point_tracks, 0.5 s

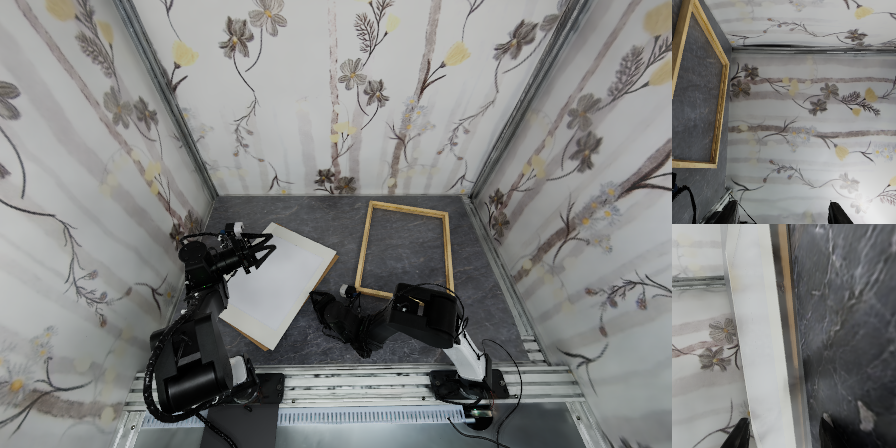R -71 246 907, -60 -32 73, 22 81 54, 35. L -184 52 756, 86 -39 33, 1 -65 -76, 47. Camera 880, 1 -64 -77
0: (336.5, 319.2, 0.820)
1: (312.4, 292.7, 0.893)
2: (316.7, 303.7, 0.922)
10: (225.9, 261.8, 0.716)
11: (266.9, 235.4, 0.730)
12: (271.3, 250.0, 0.782)

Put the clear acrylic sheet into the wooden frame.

0: (338.5, 322.4, 0.815)
1: (314.8, 296.1, 0.888)
2: (316.9, 300.4, 0.905)
10: (225.9, 261.8, 0.716)
11: (266.9, 235.6, 0.731)
12: (271.3, 249.9, 0.781)
